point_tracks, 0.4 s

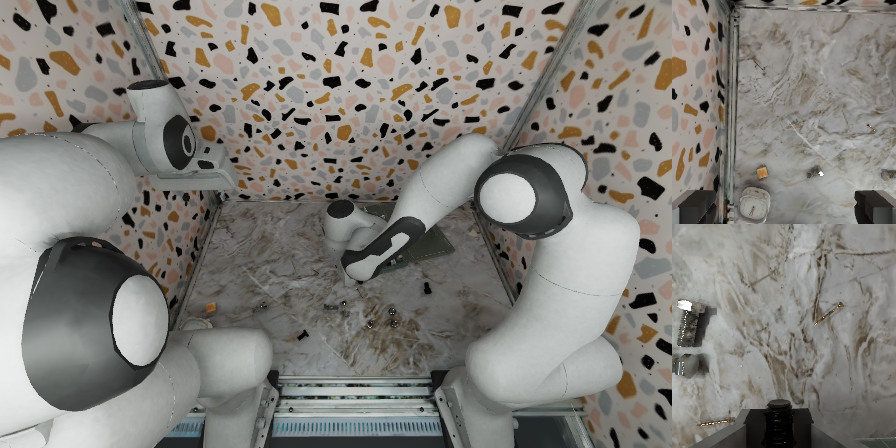R 11 137 928, 0 62 78, -32 -74 59, 14. L -345 -71 723, -1 65 76, 100 -2 3, 78. Camera 894, 1 -65 -76
0: (339.8, 244.6, 0.834)
1: (341.1, 269.2, 0.918)
2: (337.8, 260.8, 0.938)
10: (184.3, 158.4, 0.631)
11: (222.1, 196.4, 0.724)
12: (183.9, 197.0, 0.721)

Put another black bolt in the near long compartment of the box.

0: (361.0, 220.6, 0.898)
1: (359.3, 244.9, 0.984)
2: (357.1, 240.5, 0.996)
10: (184.4, 158.4, 0.632)
11: (222.1, 196.4, 0.724)
12: (183.9, 197.0, 0.721)
